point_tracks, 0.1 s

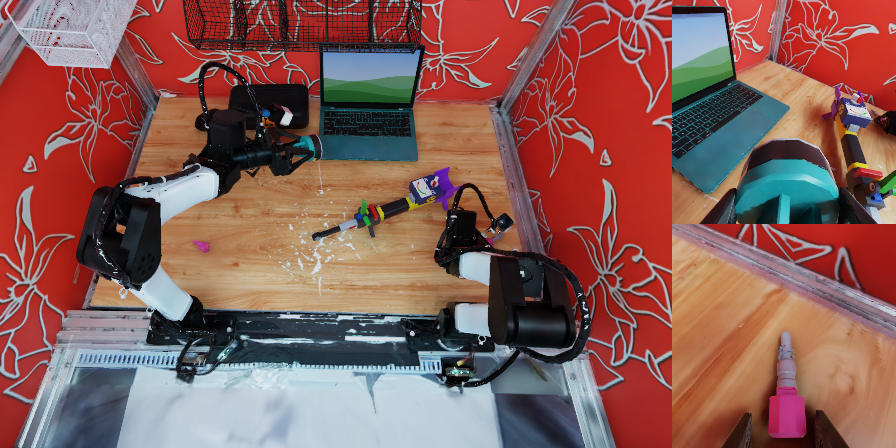R 389 53 935, 67 -8 74, 52 76 -39, 38. L -79 -182 846, 88 -23 42, 46 68 -57, 62. Camera 869, 1 -46 -89
0: (465.5, 250.2, 0.846)
1: (476.6, 235.6, 0.946)
2: (491.5, 252.8, 0.923)
10: (253.6, 154.9, 0.795)
11: (309.8, 157.3, 0.823)
12: (296.0, 138.0, 0.869)

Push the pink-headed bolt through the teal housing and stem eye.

0: (465.4, 250.4, 0.847)
1: (477.0, 236.2, 0.946)
2: (491.0, 252.5, 0.924)
10: (253.6, 154.8, 0.795)
11: (308.8, 155.9, 0.826)
12: (296.9, 139.3, 0.866)
